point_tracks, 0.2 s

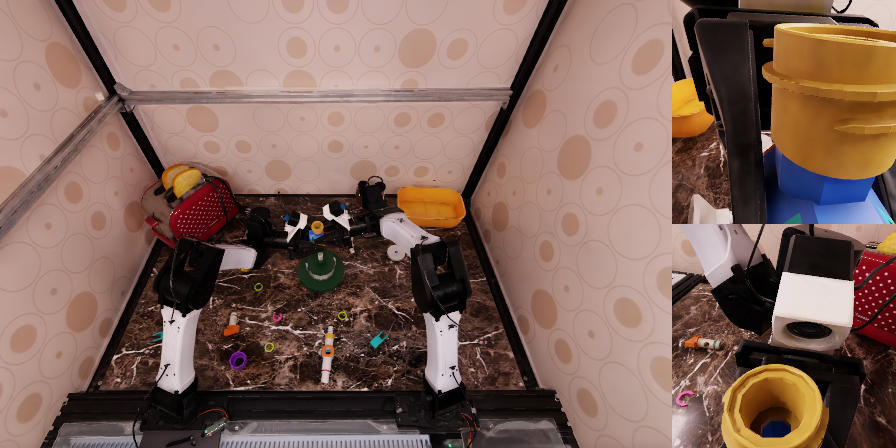R -50 31 875, -97 22 10, -13 -80 58, 31. L -45 53 907, 100 5 2, -3 77 -64, 38. Camera 878, 1 -64 -77
0: (359.5, 225.3, 0.863)
1: (319.2, 242.3, 0.860)
2: (317.5, 227.5, 0.890)
10: (280.0, 240.0, 0.905)
11: (320.2, 250.0, 0.888)
12: (321.4, 234.1, 0.926)

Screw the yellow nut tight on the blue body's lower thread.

0: (359.9, 224.5, 0.864)
1: (318.5, 237.3, 0.867)
2: (318.1, 225.6, 0.891)
10: (276.4, 241.3, 0.891)
11: (318.0, 248.2, 0.886)
12: (318.0, 235.2, 0.914)
